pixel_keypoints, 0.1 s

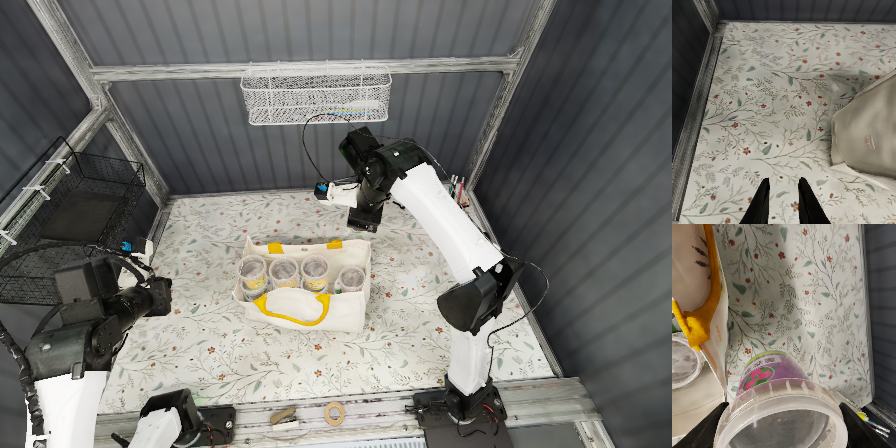R 59 -25 726, -12 31 94, 20 -92 33, 69. L -361 125 637, -5 -15 99, 100 -6 4, 21. Camera 825, -1 -65 -76

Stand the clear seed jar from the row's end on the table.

R535446552520499545526455542 L291626500339589500315591500
